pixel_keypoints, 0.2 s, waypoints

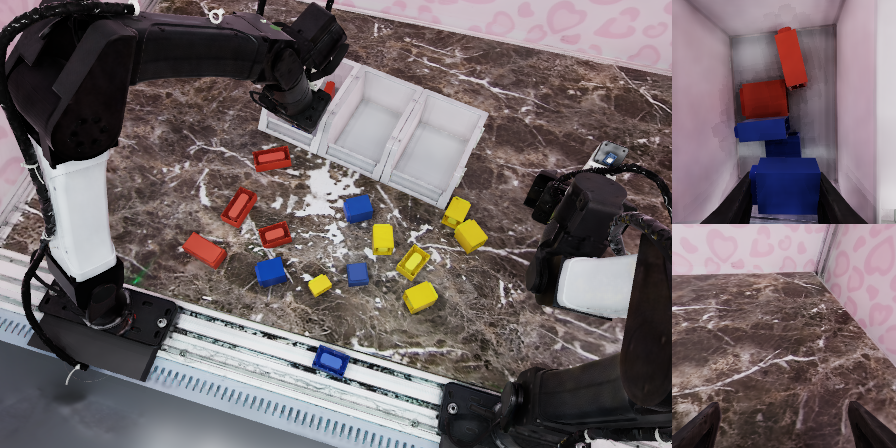R 387 -55 728, 52 -50 69, 84 43 -33, 91. L -60 -193 824, 7 7 100, 86 49 -9, 42. Camera 714, 1 -43 -90

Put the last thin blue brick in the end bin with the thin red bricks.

R732505500710427500782469500 L454300507468337510459329504
